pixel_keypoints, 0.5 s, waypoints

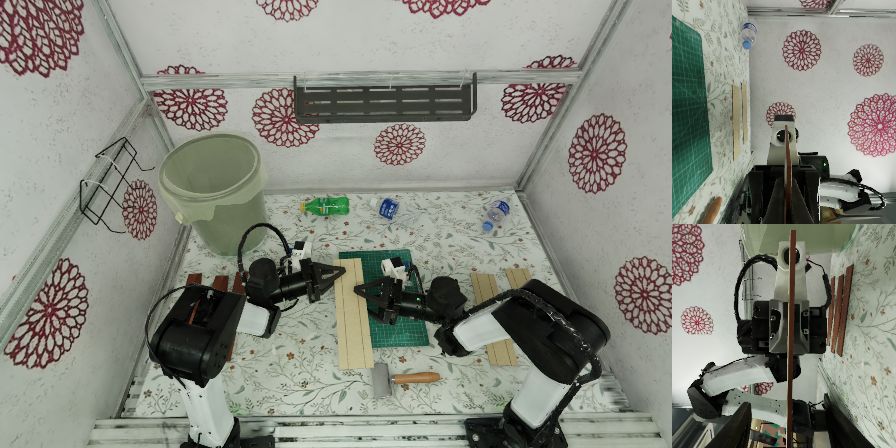R 54 164 784, -98 -14 13, 1 64 77, 55. L 9 115 826, 95 -25 18, -2 -64 -77, 2. Camera 878, -2 -64 -77

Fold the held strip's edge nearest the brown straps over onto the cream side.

R577621500523605528523611474 L455593500504569504504574497
